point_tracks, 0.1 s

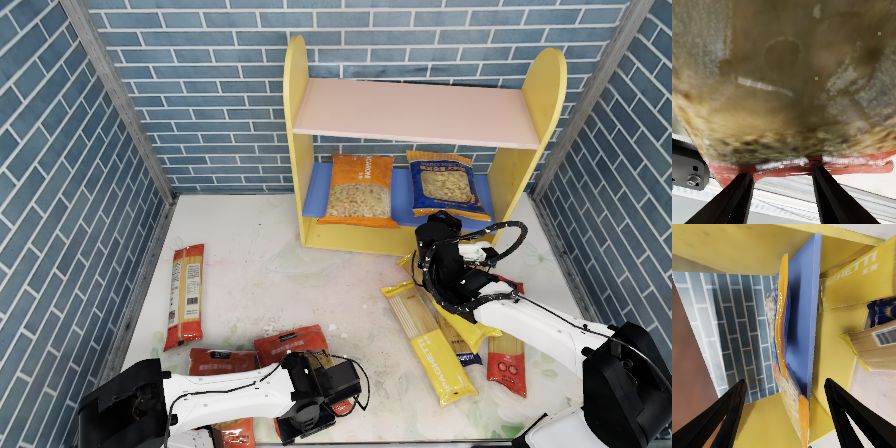R 228 14 853, 23 -49 84, -6 86 51, 77. L -60 406 776, -2 65 76, 93 -27 25, 55. Camera 882, -1 -64 -77
0: (438.7, 260.8, 0.751)
1: (443.3, 211.0, 0.828)
2: (434.6, 248.2, 0.877)
10: (303.3, 407.9, 0.685)
11: (323.7, 417.5, 0.785)
12: (288.3, 432.5, 0.766)

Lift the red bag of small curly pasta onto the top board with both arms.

0: (438.6, 260.8, 0.751)
1: (443.4, 210.7, 0.827)
2: (434.6, 248.4, 0.878)
10: (291.9, 397.6, 0.700)
11: (315.4, 413.4, 0.794)
12: (278.3, 417.2, 0.789)
